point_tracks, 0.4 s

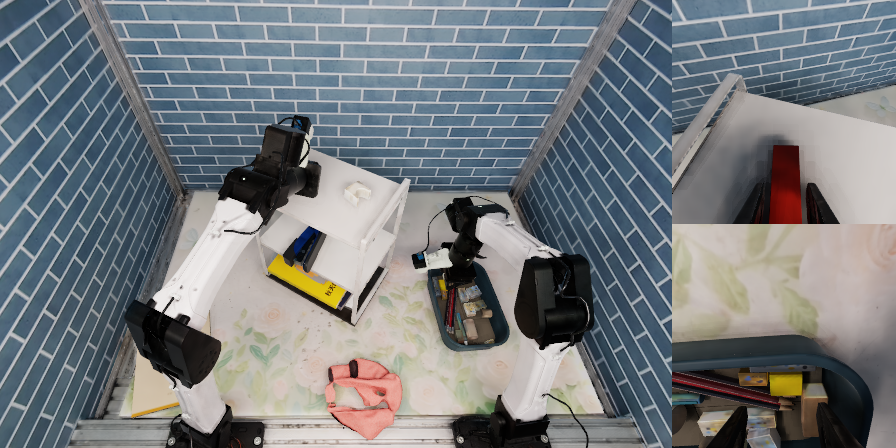R 299 143 948, -8 64 76, -3 -76 64, 49. L -66 -116 779, 21 -28 94, 96 22 -15, 30. Camera 893, 1 -64 -77
0: (463.5, 251.4, 0.857)
1: (450.5, 288.9, 0.926)
2: (444.6, 266.7, 0.970)
10: (287.3, 180.0, 0.666)
11: (316.7, 173.5, 0.775)
12: (295.2, 169.1, 0.782)

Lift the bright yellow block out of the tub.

0: (458.8, 256.8, 0.881)
1: (446.2, 292.3, 0.952)
2: (441.0, 270.6, 0.995)
10: (285.2, 181.8, 0.659)
11: (319.9, 179.1, 0.767)
12: (288.0, 172.6, 0.779)
